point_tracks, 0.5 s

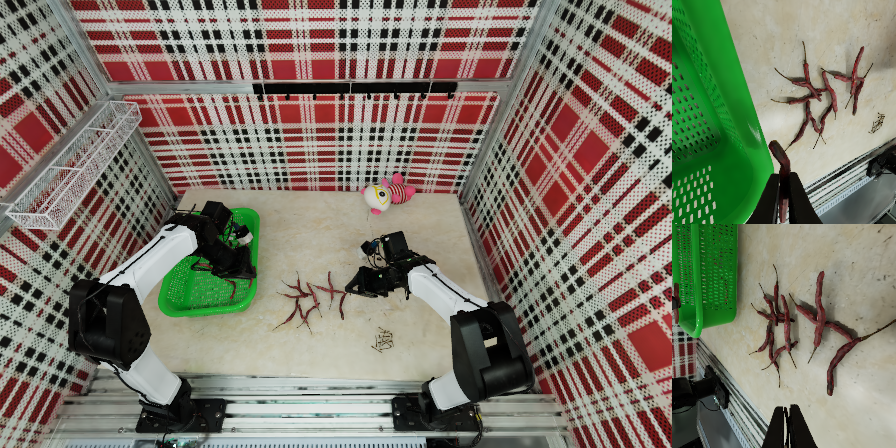R 39 178 847, -73 34 60, 68 31 66, 3. L -234 140 849, 46 55 69, 89 -24 -40, 6. Camera 878, 0 -64 -77
0: (386.3, 278.8, 0.775)
1: (347.5, 288.1, 0.839)
2: (353.0, 289.5, 0.854)
10: (219.4, 253.5, 0.766)
11: (254.6, 273.9, 0.844)
12: (247.3, 275.6, 0.854)

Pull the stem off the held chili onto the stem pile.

0: (420.1, 310.3, 0.757)
1: (383.6, 326.4, 0.824)
2: (389.4, 327.5, 0.834)
10: (201.2, 263.6, 0.816)
11: (224.9, 284.7, 0.907)
12: (217.6, 285.2, 0.910)
